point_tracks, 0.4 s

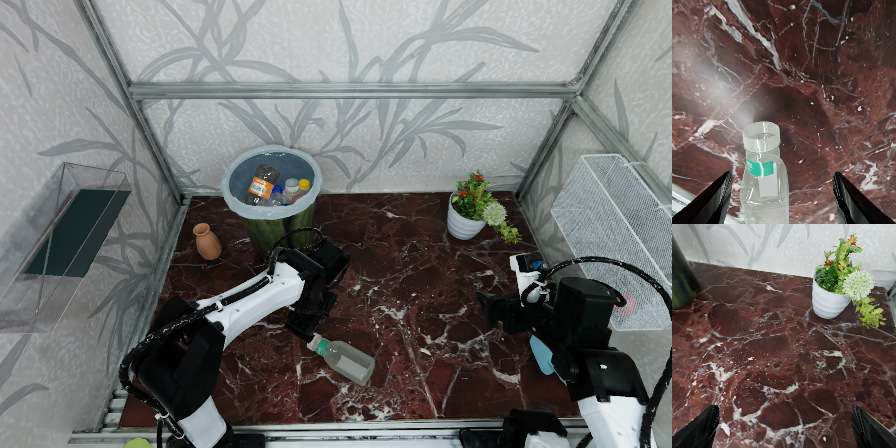R 338 138 729, -19 -28 94, 97 -17 14, 90. L -49 228 835, 6 59 81, 51 -71 48, 72. Camera 886, 0 -64 -77
0: (546.6, 324.2, 0.617)
1: (477.8, 297.4, 0.721)
2: (527.2, 286.5, 0.737)
10: (308.9, 300.9, 0.738)
11: (325.4, 306.0, 0.857)
12: (304.1, 339.4, 0.813)

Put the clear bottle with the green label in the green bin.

0: (546.5, 324.3, 0.617)
1: (477.6, 297.6, 0.721)
2: (527.4, 286.6, 0.738)
10: (307.6, 305.2, 0.742)
11: (322.0, 313.9, 0.859)
12: (300.3, 347.1, 0.807)
